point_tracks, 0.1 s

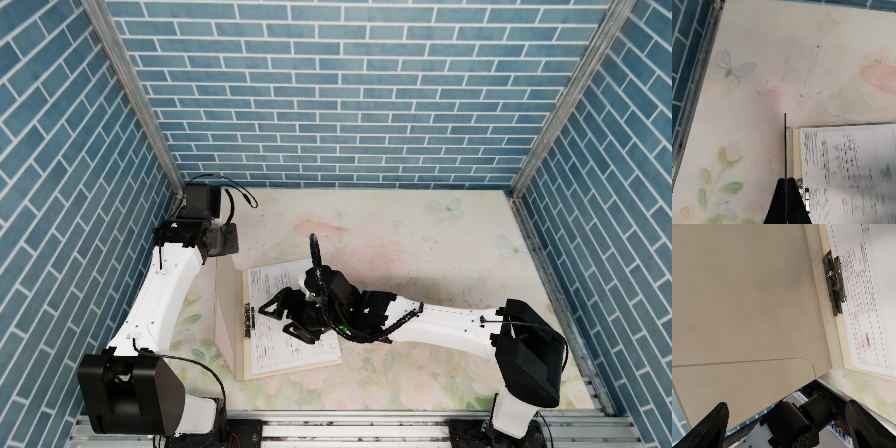R -128 203 766, -84 22 49, 51 64 58, 79. L -269 41 835, -13 7 99, 98 -11 14, 3. Camera 896, 1 -63 -78
0: (322.5, 313.6, 0.707)
1: (261.6, 307.4, 0.737)
2: (289.8, 330.0, 0.795)
10: (208.9, 240.0, 0.716)
11: (225.2, 240.9, 0.836)
12: (215.2, 242.1, 0.833)

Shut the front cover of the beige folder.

0: (320.4, 307.9, 0.687)
1: (256.1, 298.6, 0.707)
2: (282.3, 322.5, 0.770)
10: (213.7, 239.8, 0.719)
11: (227.6, 242.3, 0.838)
12: (218.8, 243.7, 0.835)
